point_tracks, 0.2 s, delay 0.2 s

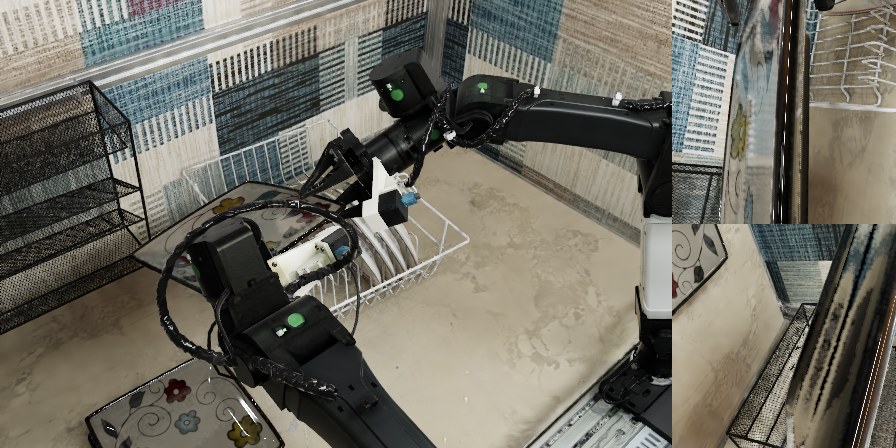R -23 -27 908, -82 57 5, -48 -64 -60, 47. L -85 45 812, -3 -29 96, 44 85 28, 7. Camera 910, 1 -75 -66
0: (394.8, 150.0, 0.903)
1: (330.9, 219.8, 0.929)
2: (305.3, 185.6, 0.888)
10: (254.4, 305.0, 0.697)
11: (267.9, 272.9, 0.816)
12: (256.7, 253.2, 0.808)

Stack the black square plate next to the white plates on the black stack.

0: (383.7, 154.3, 0.904)
1: (318.2, 221.9, 0.931)
2: (292.7, 186.7, 0.890)
10: (254.4, 305.0, 0.697)
11: (266.4, 270.2, 0.815)
12: (258.3, 255.8, 0.809)
